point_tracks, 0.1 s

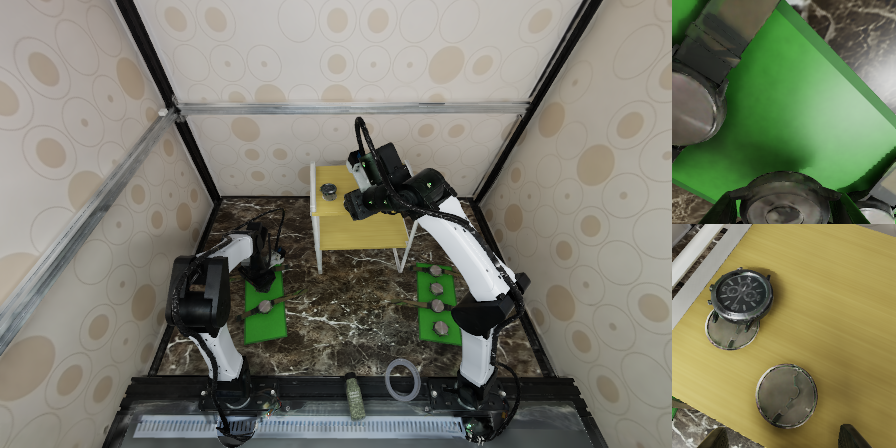R 54 -58 709, -36 -2 93, 86 -39 32, 58. L -250 204 916, -3 66 75, 79 48 -39, 52. Camera 876, 1 -64 -77
0: (380.8, 198.2, 0.597)
1: (344.1, 207.0, 0.696)
2: (369.5, 196.0, 0.722)
10: (254.1, 265.5, 0.826)
11: (268.7, 291.2, 0.902)
12: (254.0, 279.1, 0.930)

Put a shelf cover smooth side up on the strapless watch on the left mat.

0: (379.1, 198.9, 0.611)
1: (343.0, 206.3, 0.710)
2: (367.6, 195.8, 0.735)
10: (255.3, 267.7, 0.839)
11: (269.2, 292.3, 0.917)
12: (255.4, 280.8, 0.943)
